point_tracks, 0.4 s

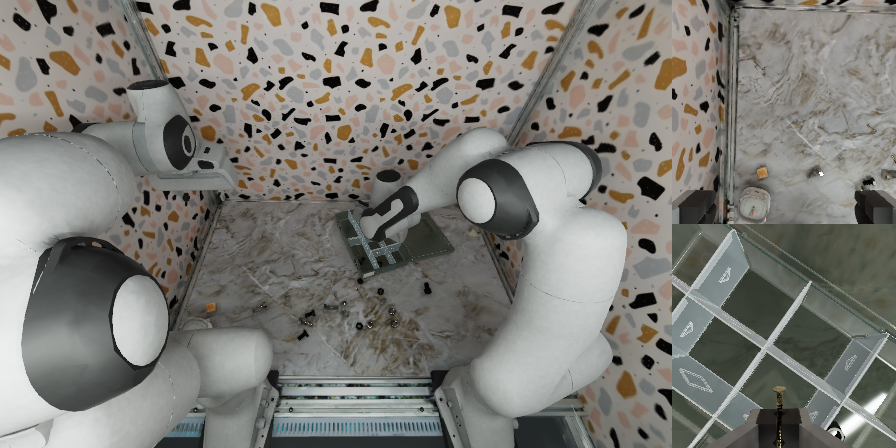R 150 37 1017, 0 62 78, 81 45 -36, 2. L -345 -71 723, -1 65 76, 100 -2 3, 78. Camera 894, 1 -65 -76
0: (381.2, 212.7, 0.923)
1: (374.4, 232.8, 1.021)
2: (379.7, 235.7, 1.013)
10: (184.3, 158.4, 0.631)
11: (222.1, 196.4, 0.724)
12: (183.9, 197.0, 0.721)

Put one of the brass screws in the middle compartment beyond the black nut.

0: (378.3, 219.4, 0.953)
1: (371.7, 239.2, 1.048)
2: (376.3, 241.7, 1.041)
10: (184.4, 158.4, 0.632)
11: (222.1, 196.4, 0.724)
12: (183.9, 197.0, 0.721)
